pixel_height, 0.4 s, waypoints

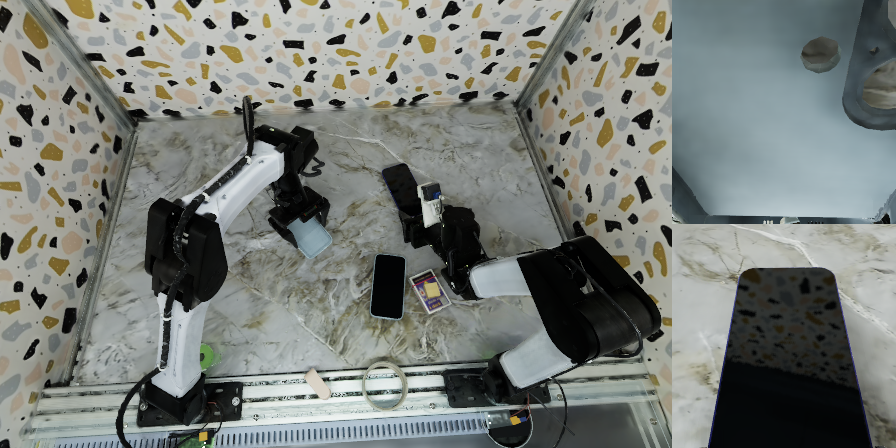R 185 728 403, -29 45 85, 94 -1 33, 71. L -70 699 333, 24 93 -29, 76 1 65, 74. Camera 775, -1 89 45, 100 1 0

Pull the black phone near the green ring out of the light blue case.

R416218016494503499459 L308232077500500500460
